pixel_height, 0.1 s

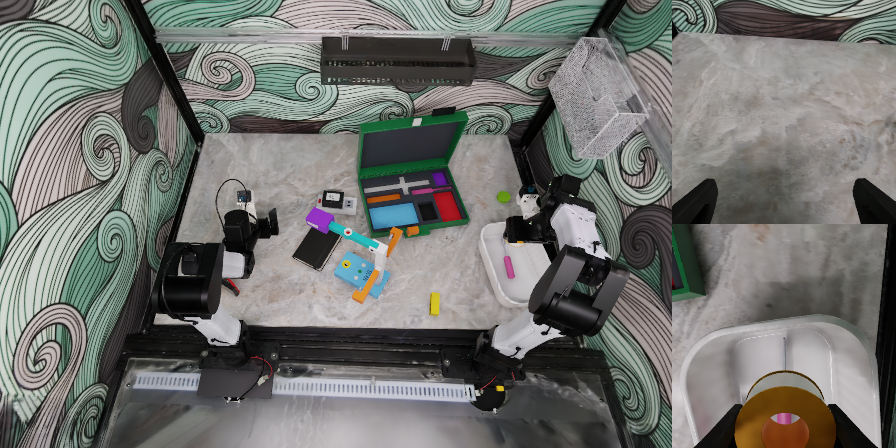R 486 859 463, 1 96 28, 100 0 -3, 57. L -239 885 560, 6 43 90, 100 -7 -3, 92. Camera 956, -1 86 51, 100 1 0

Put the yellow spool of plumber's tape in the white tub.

R519240097497500500487 L258212071
